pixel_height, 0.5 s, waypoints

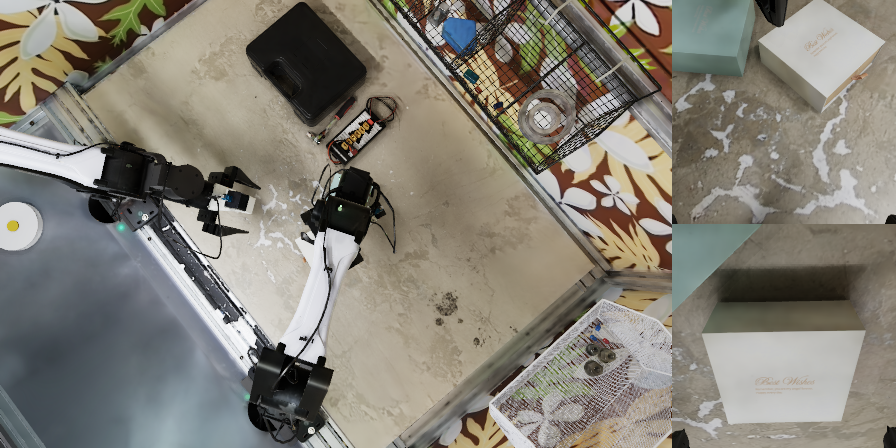R -15 830 34, -15 98 -10, 51 -1 -86, 95. L -183 821 105, 73 66 -19, -24 0 -97, 95. Camera 924, 0 100 9, 100 0 0

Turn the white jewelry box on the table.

R322238061470499482500 L248209103500500500500
